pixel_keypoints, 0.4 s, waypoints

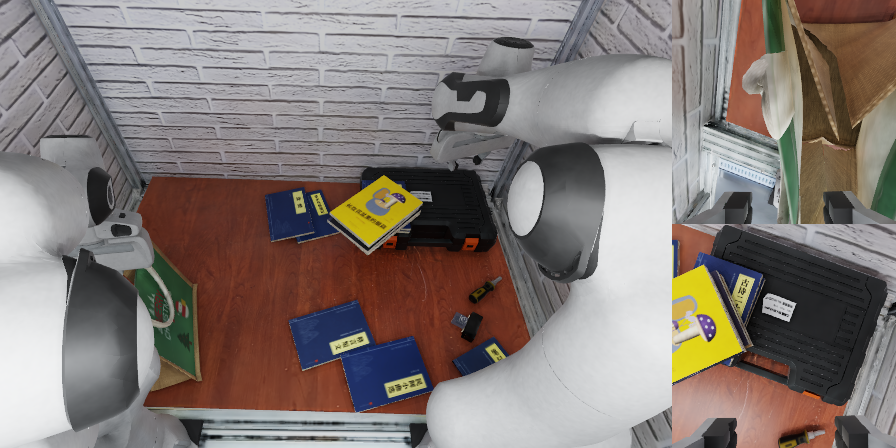R 307 -145 887, -3 63 78, 94 -24 24, 53. L -454 119 721, -7 92 39, 93 -8 35, 40. Camera 891, 3 -63 -78

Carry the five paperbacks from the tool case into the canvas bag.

R646345500615413499643403501 L259532519285611517253616519
